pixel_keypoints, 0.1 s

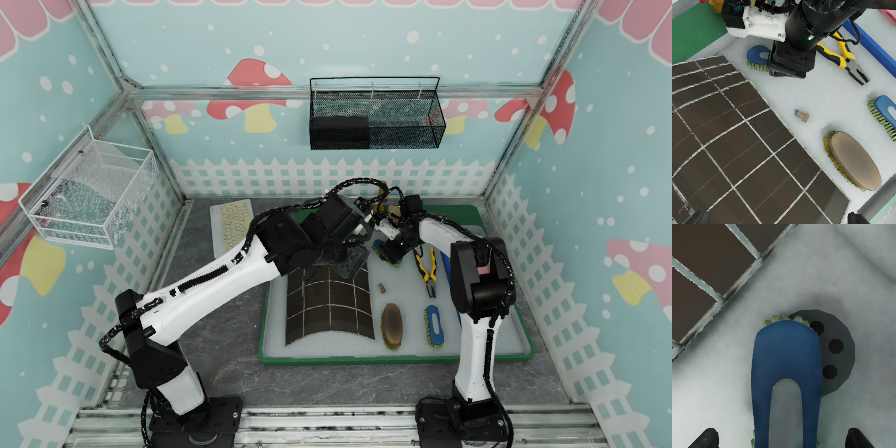R 169 86 1014, -29 36 89, 73 -52 45, 63. L 31 62 701, 40 12 91, 76 51 -40, 64. Camera 878, 2 -64 -77

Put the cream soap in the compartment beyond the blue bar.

R569524512542553510561530513 L491538500528557502500528498
